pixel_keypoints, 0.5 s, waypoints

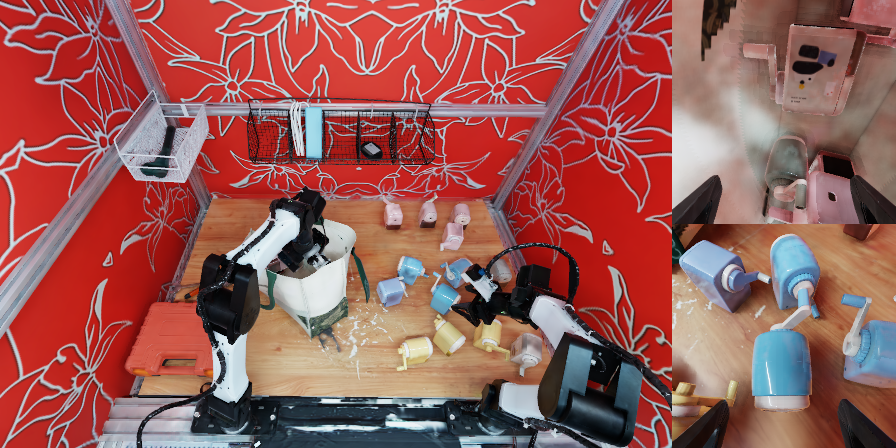R 355 208 863, -56 7 83, 68 -54 50, 78. L -88 100 911, 1 52 86, -71 60 -36, 91. Camera 880, 0 -65 -76

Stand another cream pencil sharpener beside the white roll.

R672617486619626484636588489 L465527504453577495484539504
